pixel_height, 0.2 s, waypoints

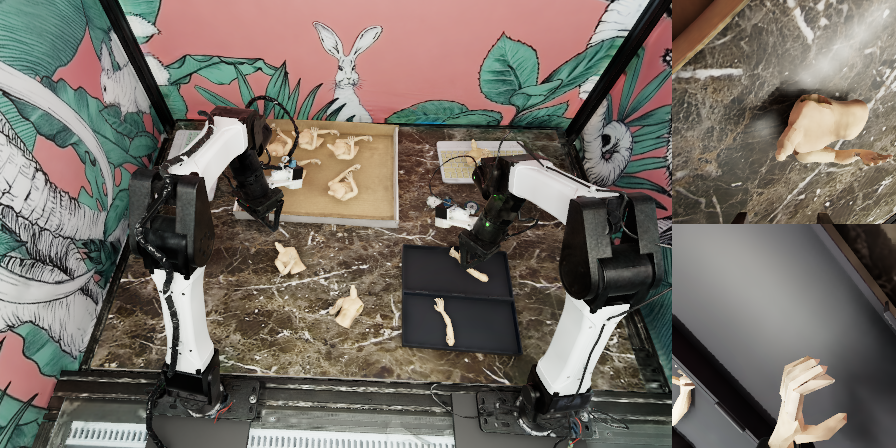R 276 773 392, -22 93 -28, 72 35 60, 11. L -151 727 468, 18 95 -25, 69 -30 -65, 32. Camera 831, -1 84 54, 100 1 0

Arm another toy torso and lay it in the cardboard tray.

R465264054499495510489 L269223104505524493501
